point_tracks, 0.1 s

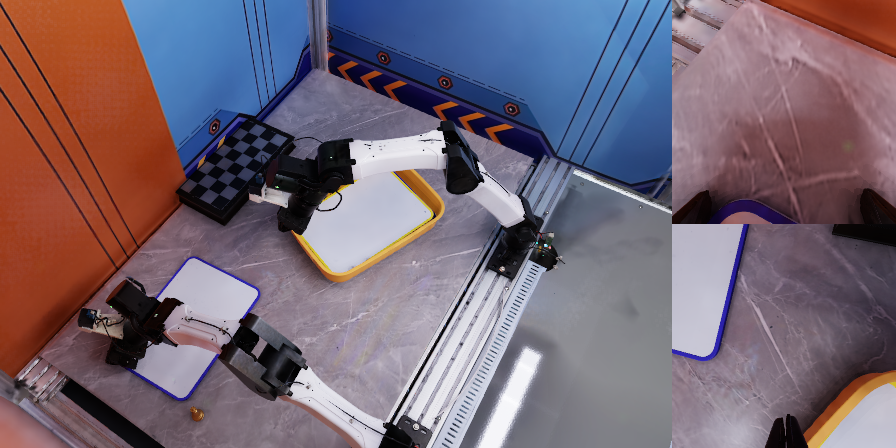R -117 6 1264, -46 50 74, 28 -71 65, 0. L -482 258 1237, -69 38 61, 4 -83 55, 87. Camera 1175, -1 -56 -83
0: (306.1, 198.2, 1.175)
1: (282.2, 229.8, 1.257)
2: (285.2, 223.5, 1.270)
10: (142.9, 327.2, 1.164)
11: (122.5, 319.2, 1.267)
12: (110.2, 365.4, 1.207)

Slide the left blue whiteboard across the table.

0: (290.5, 208.2, 1.190)
1: (265.2, 238.7, 1.268)
2: (267.3, 231.9, 1.281)
10: (157.4, 323.3, 1.204)
11: (142.3, 315.6, 1.315)
12: (128.1, 359.8, 1.254)
